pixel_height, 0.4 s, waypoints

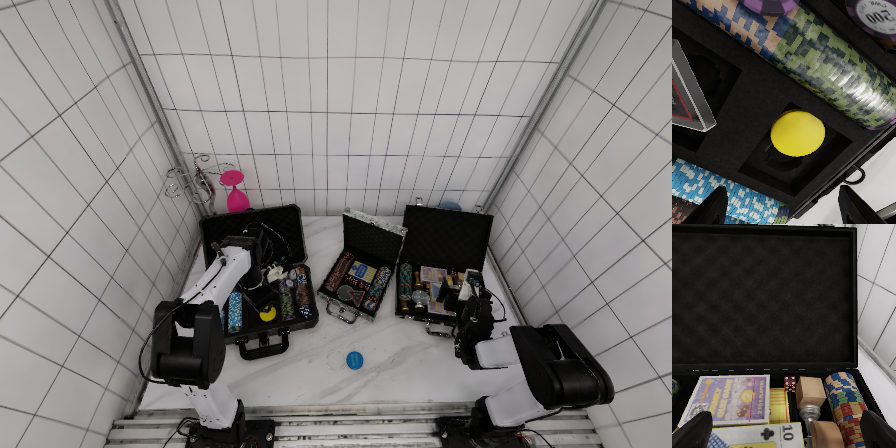R 403 767 472, 22 21 95, 98 -4 -21, 93. L -205 766 404, 0 100 -1, 74 -1 -67, 70. Camera 877, 2 73 68, 100 -2 0

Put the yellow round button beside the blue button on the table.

R460284110 L262305110502479500501
